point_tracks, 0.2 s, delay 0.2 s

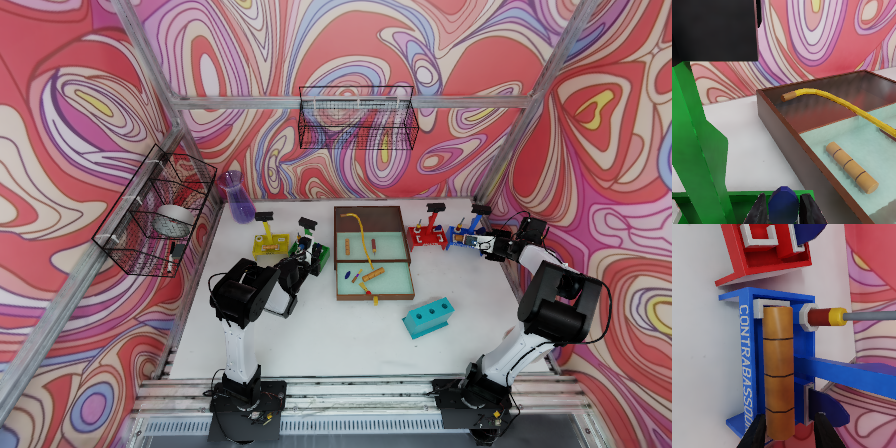R 505 58 961, -18 -13 97, 17 -98 -10, 28. L -66 83 960, 42 -62 66, 91 31 -29, 17. Camera 885, -1 -64 -77
0: (507.8, 248.2, 0.844)
1: (479.0, 247.3, 0.963)
2: (482.2, 233.8, 0.958)
10: (299.4, 273.2, 0.881)
11: (321.7, 249.6, 0.955)
12: (312.4, 246.1, 0.965)

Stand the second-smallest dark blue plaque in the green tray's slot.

0: (507.9, 248.2, 0.844)
1: (479.0, 247.3, 0.963)
2: (482.2, 233.9, 0.958)
10: (300.0, 273.7, 0.887)
11: (321.4, 250.0, 0.963)
12: (313.3, 247.0, 0.972)
